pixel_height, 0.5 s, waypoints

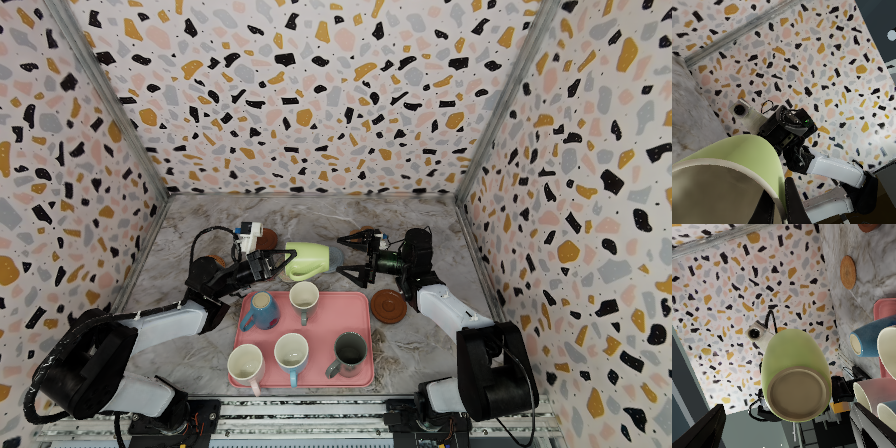R 30 634 439, -98 5 20, 0 97 -26, 91. L -91 607 420, 92 -19 35, 0 -87 -49, 8. Camera 886, 2 76 65, 100 -2 0

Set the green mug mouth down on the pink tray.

R342256251500500500501 L291253284501499500492
